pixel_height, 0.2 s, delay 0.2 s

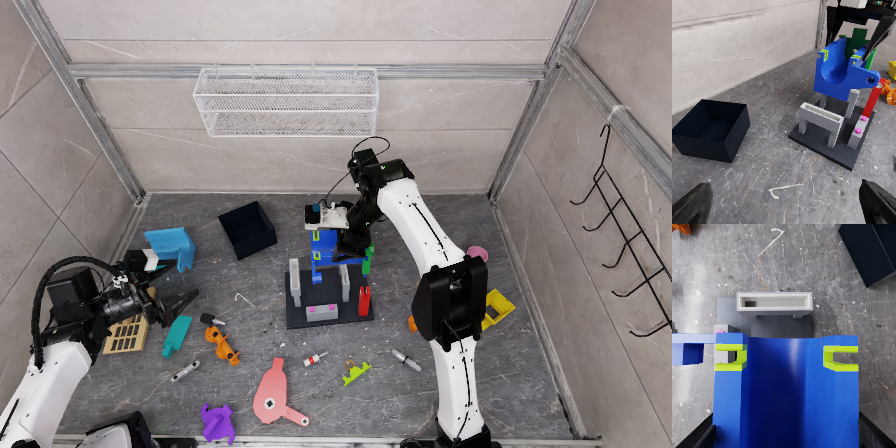R 0 675 513, -50 87 2, -8 -6 99, 78. L -321 656 406, 73 24 64, 66 0 -75, 94. Camera 873, 0 76 65, 100 0 0

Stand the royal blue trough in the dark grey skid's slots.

R323245200504497501459 L180279217500500500500
